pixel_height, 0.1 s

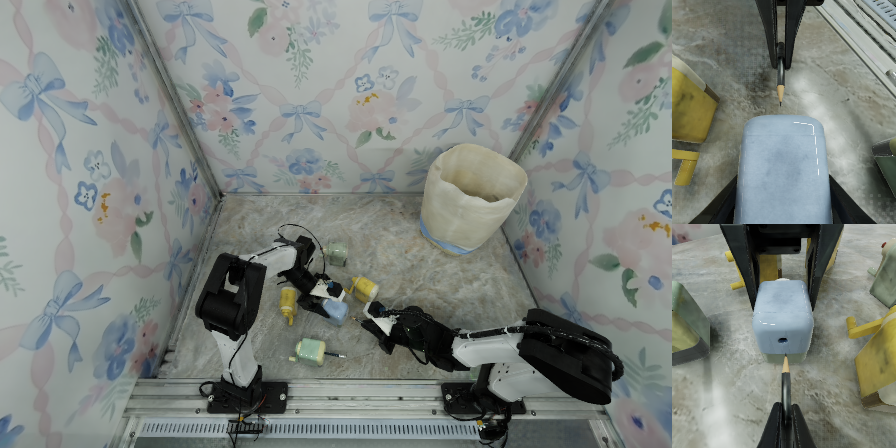R 85 822 297, -77 49 40, 47 1 88, 6. L -19 819 350, 63 70 -35, -47 -1 -88, 54. Camera 882, 0 78 63, 100 0 0

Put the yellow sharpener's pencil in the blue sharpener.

R366325059500500500494 L330306063500500500486
